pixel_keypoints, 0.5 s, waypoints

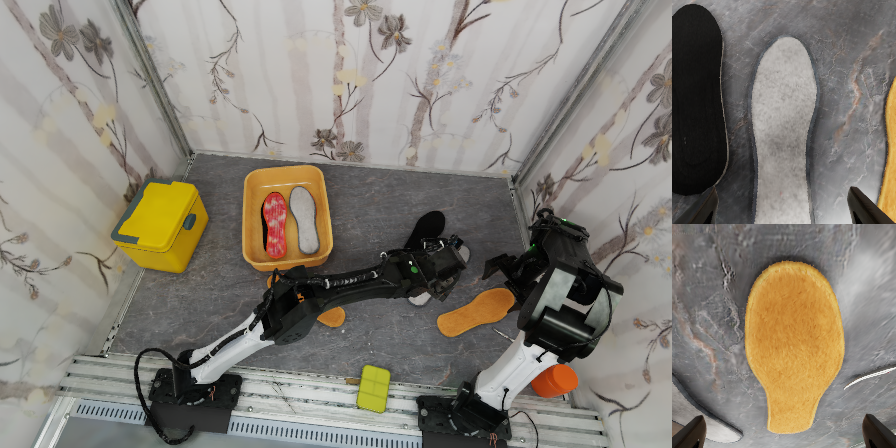R 416 176 891, -21 63 75, 41 75 -52, 95. L 258 128 910, 45 4 89, 71 59 -39, 80. Camera 892, 2 -57 -82

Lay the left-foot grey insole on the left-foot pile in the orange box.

R689566501646574503677635498 L587584514614598512581559514
